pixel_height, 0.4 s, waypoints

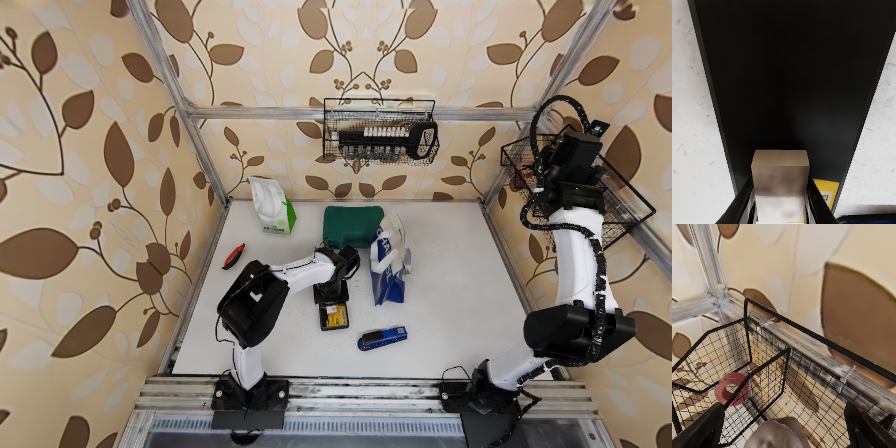R 578 434 551, 70 23 67, 69 -2 -72, 84. L -20 843 366, -1 100 -2, 99 1 13, 31. Camera 888, 0 77 64, 100 1 0

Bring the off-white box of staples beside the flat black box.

R570164454501499500501 L332304047501499500539
